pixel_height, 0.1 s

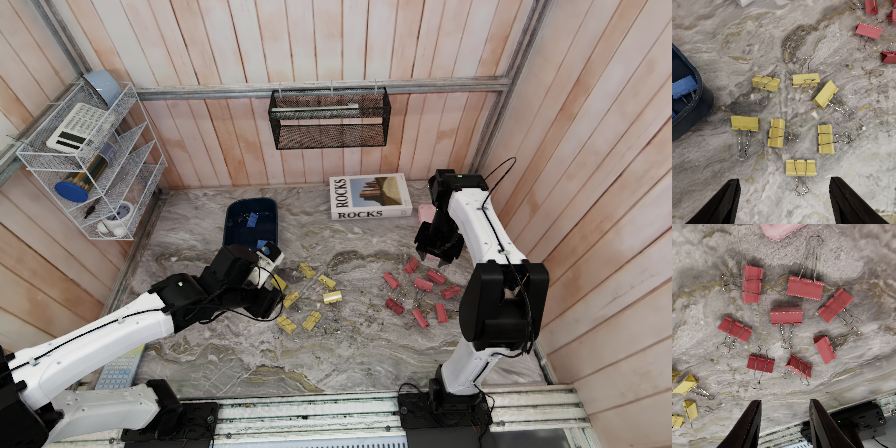R 226 690 451, -1 100 -1, 89 1 -46, 34. L -166 691 374, 38 78 51, 80 1 -61, 62. Camera 857, -1 77 64, 100 2 0

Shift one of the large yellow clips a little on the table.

R432260167500500500499 L272289164500500500498
